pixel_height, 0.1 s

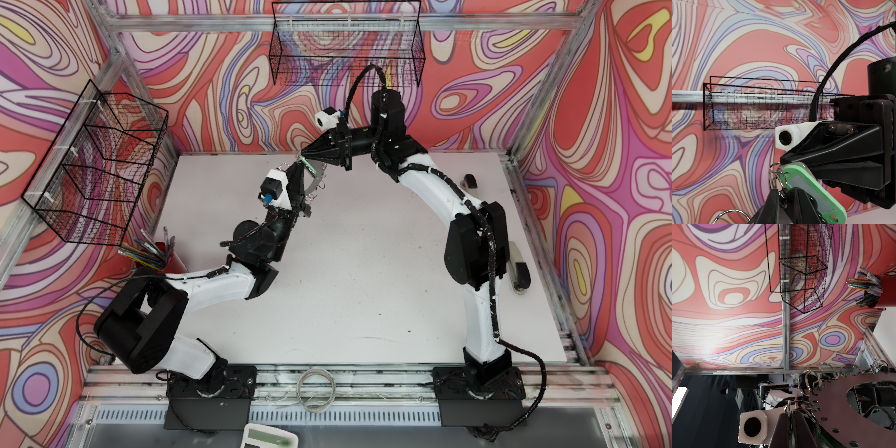R -71 569 569, -97 2 -24, 2 100 -1, 2. L -92 586 538, 32 -41 86, 94 2 -34, 9. Camera 937, -2 83 56, 100 2 0

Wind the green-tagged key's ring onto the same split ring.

R308151371501499501498 L294170350478498506499
